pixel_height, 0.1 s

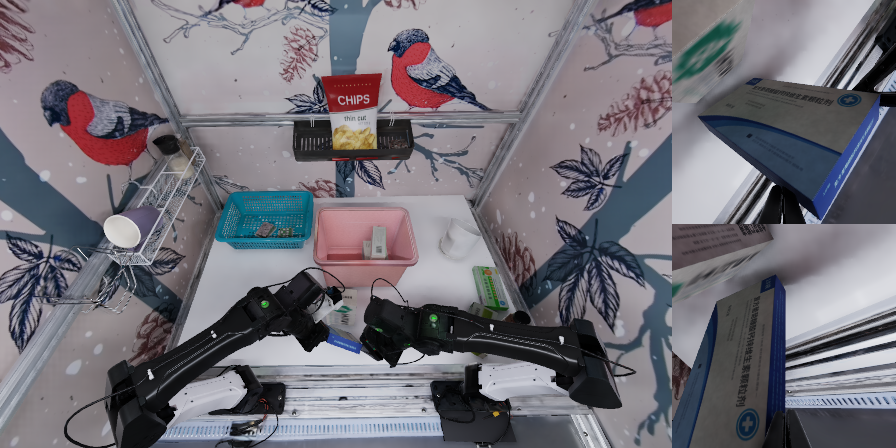R 70 742 214, -49 87 8, 68 43 -60, 0. L -37 722 235, 47 88 1, 60 -31 -74, 0. Camera 886, 0 76 65, 100 0 0

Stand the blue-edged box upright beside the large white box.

R356338167507503510500 L321339161500503499500
